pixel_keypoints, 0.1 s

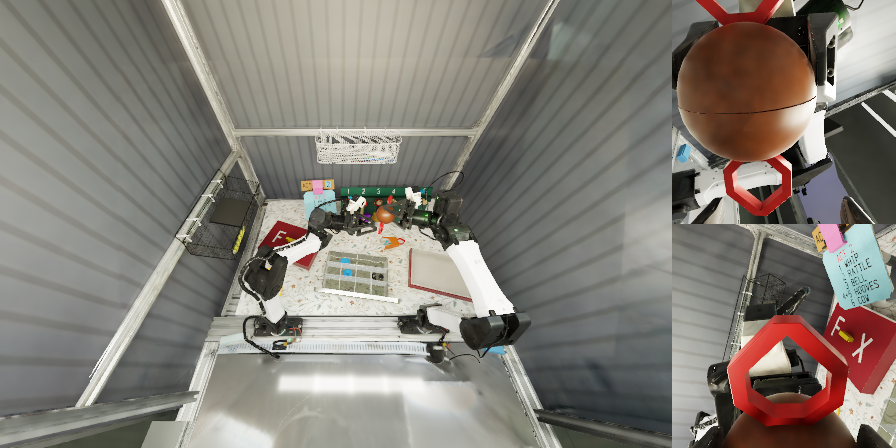R 187 -44 679, -88 -22 43, 33 37 87, 66. L 127 7 662, 93 10 -34, -30 -31 -90, 62. Camera 897, -2 -61 -79

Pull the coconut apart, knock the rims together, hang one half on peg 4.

R587492500551478527552486475 L508499510539497508541511520
